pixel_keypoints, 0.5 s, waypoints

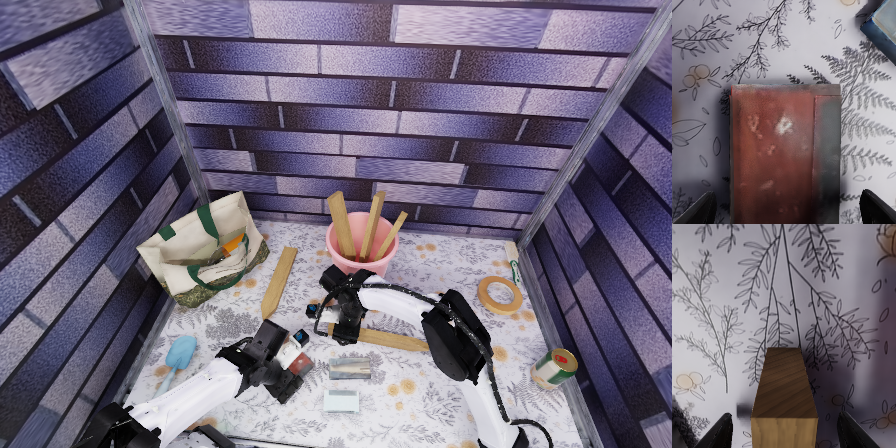R 24 307 912, -12 68 72, 19 -70 69, 61. L -129 386 825, 27 47 84, 71 50 -50, 87. Camera 885, 1 -70 -71

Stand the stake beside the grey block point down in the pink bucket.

R511627491502681489508637495 L427707469463742469435692475
